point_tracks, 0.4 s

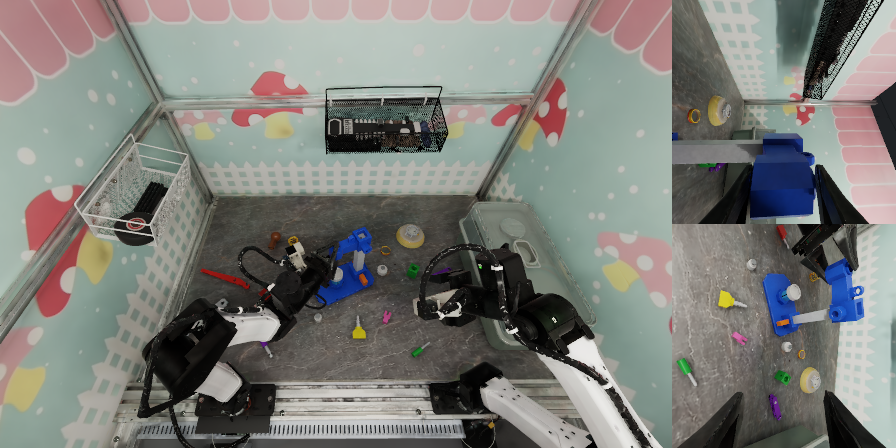R 216 159 663, -54 7 84, -12 -99 0, 61. L -2 76 801, 59 -67 45, -6 -60 -80, 45. Camera 883, 0 -63 -78
0: (479.9, 300.9, 0.562)
1: (432.1, 310.3, 0.663)
2: (427.7, 275.3, 0.663)
10: (307.7, 284.0, 0.747)
11: (334.4, 244.9, 0.775)
12: (335.9, 257.0, 0.827)

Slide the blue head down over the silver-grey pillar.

0: (480.0, 300.9, 0.563)
1: (432.2, 310.3, 0.663)
2: (427.8, 275.3, 0.663)
10: (307.2, 284.2, 0.746)
11: (333.9, 243.9, 0.769)
12: (335.4, 258.4, 0.832)
